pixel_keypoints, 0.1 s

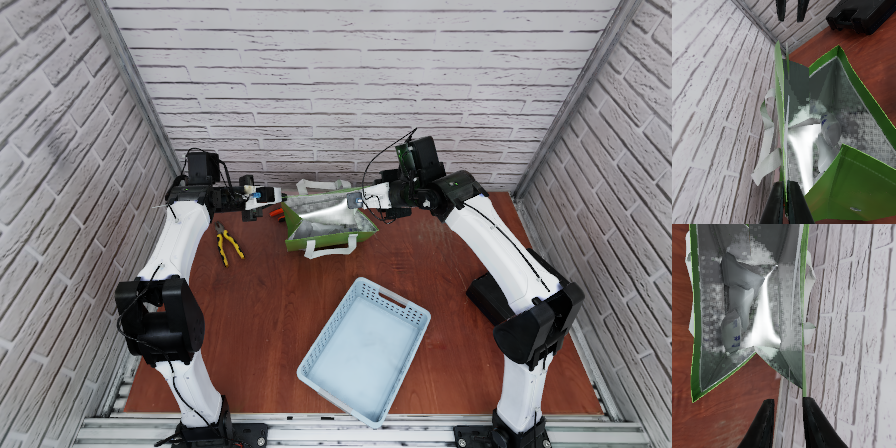R 89 -68 806, -47 -4 88, -13 -99 -11, 18. L -133 -63 829, 85 -7 52, 7 100 3, 2. Camera 886, 1 -63 -78

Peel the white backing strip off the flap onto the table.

R572453496539466495537447496 L395462498445464497445455497
